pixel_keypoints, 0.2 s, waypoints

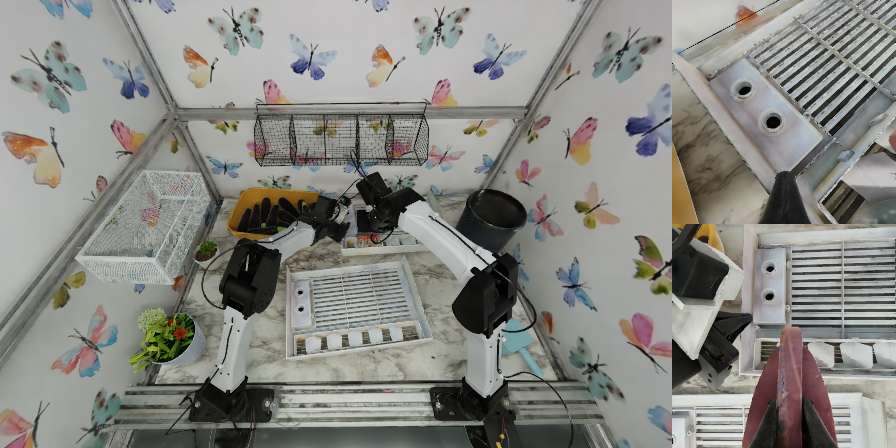R 103 6 795, -10 18 98, 99 -4 11, 17. L 22 14 933, 44 2 90, 79 47 -39, 0. Camera 802, 0 -63 -77

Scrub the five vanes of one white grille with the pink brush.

R543490501530501503536500500 L491507503508511503504507503
